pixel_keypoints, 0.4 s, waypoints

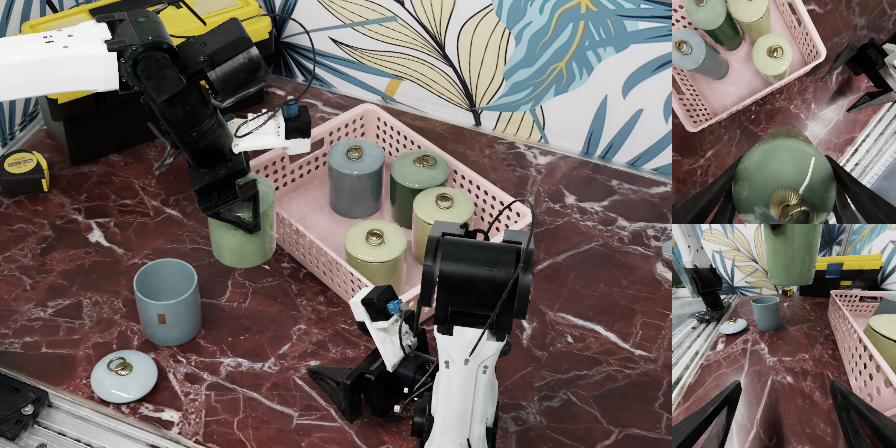R 8 148 1322, -77 -24 59, 61 -52 59, 89. L -105 -26 1310, 37 64 68, 20 66 -73, 79. Camera 1060, -1 -74 -67

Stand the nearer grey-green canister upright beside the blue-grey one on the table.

R590737500477732498534647500 L357416483406552490407501469
